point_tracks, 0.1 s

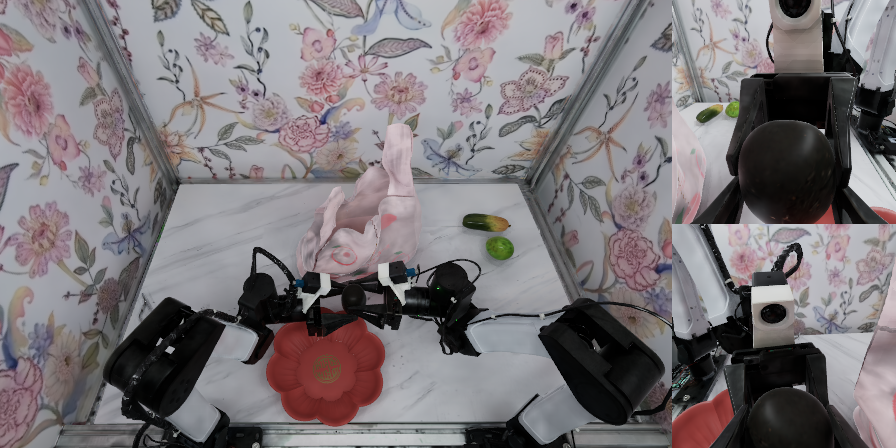R 37 144 751, -100 -6 5, 8 -76 64, 53. L 28 162 772, 100 -7 6, 9 78 -62, 60. Camera 868, 0 -64 -77
0: (415.8, 301.1, 0.745)
1: (353.9, 313.8, 0.727)
2: (355.6, 280.9, 0.774)
10: (290.6, 308.2, 0.764)
11: (352.0, 321.9, 0.747)
12: (347.6, 286.0, 0.796)

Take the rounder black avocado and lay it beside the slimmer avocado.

0: (415.3, 301.7, 0.745)
1: (353.5, 312.9, 0.730)
2: (355.0, 283.3, 0.772)
10: (290.7, 309.5, 0.767)
11: (351.7, 319.9, 0.754)
12: (347.6, 290.1, 0.798)
